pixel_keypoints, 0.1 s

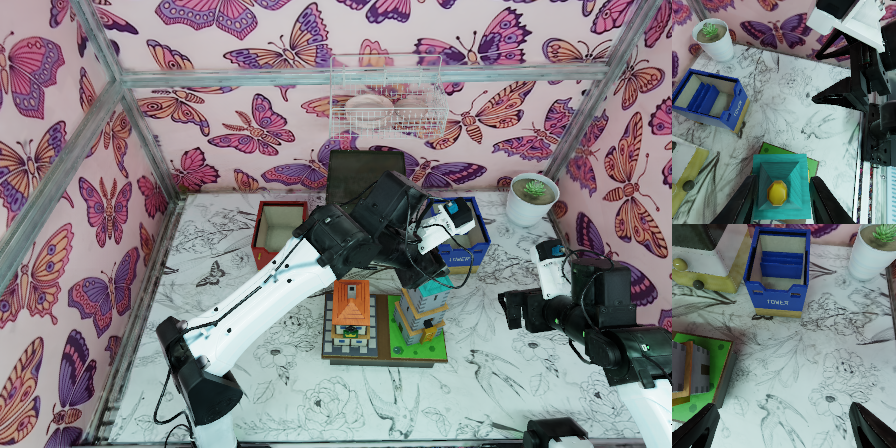R 355 133 729, -9 -10 99, 99 -12 8, 93. L 172 62 666, 73 24 64, 29 74 -61, 37. Camera 906, -1 -64 -77

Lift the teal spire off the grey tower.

R734639500 L557533508607572513593537507
